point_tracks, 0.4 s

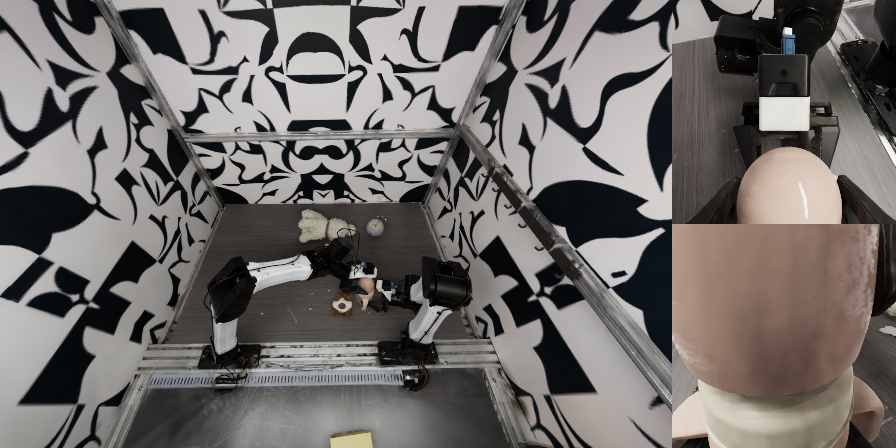R 119 273 863, -96 -11 25, 24 -76 61, 67. L 108 219 797, 79 50 36, -22 77 -59, 60. Camera 893, 0 -64 -77
0: (397.6, 298.8, 0.834)
1: (364.5, 303.8, 0.837)
2: (367.8, 282.9, 0.890)
10: (339.7, 270.1, 0.755)
11: (364.0, 294.7, 0.773)
12: (367.0, 274.1, 0.821)

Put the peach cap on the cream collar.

0: (397.5, 299.5, 0.832)
1: (364.5, 303.2, 0.837)
2: (367.5, 284.9, 0.885)
10: (340.2, 271.7, 0.762)
11: (363.6, 294.8, 0.787)
12: (366.0, 277.3, 0.829)
